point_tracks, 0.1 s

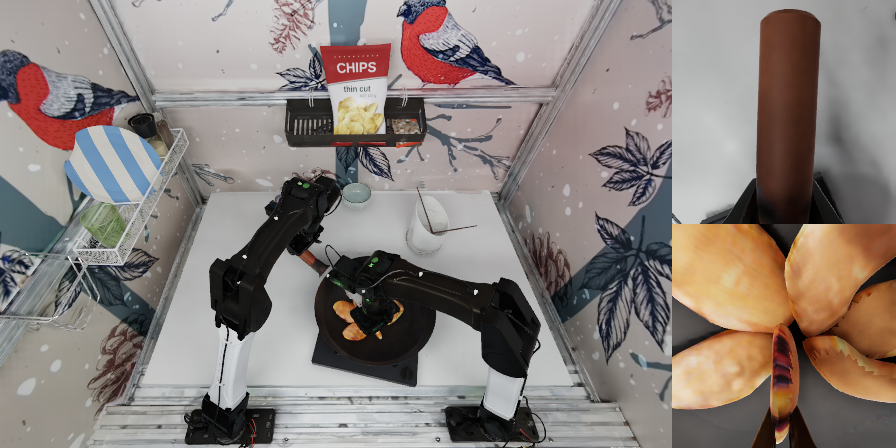R 97 259 805, 7 68 73, 82 -46 34, 7. L -108 62 865, -28 46 84, 59 -61 53, 31. Camera 884, -1 -64 -77
0: (375.1, 303.0, 0.717)
1: (370.1, 329.5, 0.800)
2: (378.5, 323.4, 0.810)
10: (305.0, 226.8, 0.764)
11: (302.4, 240.8, 0.879)
12: (290.0, 253.0, 0.852)

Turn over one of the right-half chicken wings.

0: (381.4, 301.2, 0.714)
1: (371.1, 327.3, 0.798)
2: (378.4, 323.6, 0.806)
10: (305.1, 226.9, 0.764)
11: (301.7, 241.7, 0.877)
12: (290.9, 252.2, 0.854)
